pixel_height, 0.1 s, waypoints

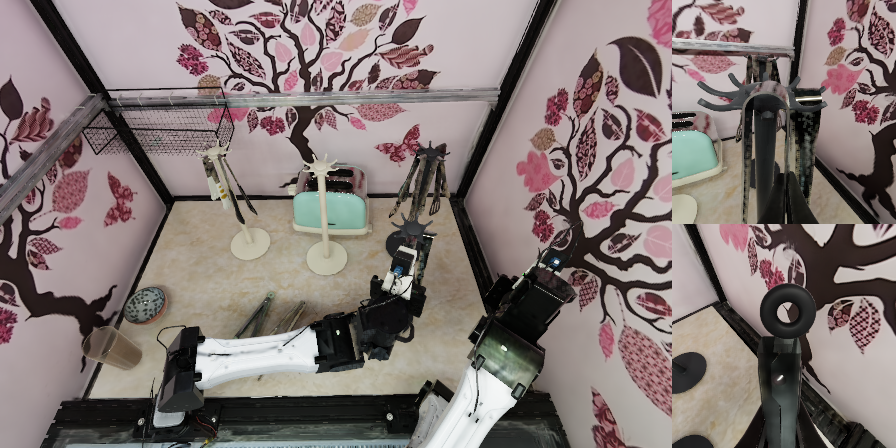R 366 554 288, 58 48 65, 75 0 -67, 18. L 143 531 331, 47 3 88, 88 -7 -47, 3. Camera 883, -1 77 64, 100 2 0

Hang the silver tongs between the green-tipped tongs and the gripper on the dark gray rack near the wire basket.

R524288329499500501482 L412267338499499503497
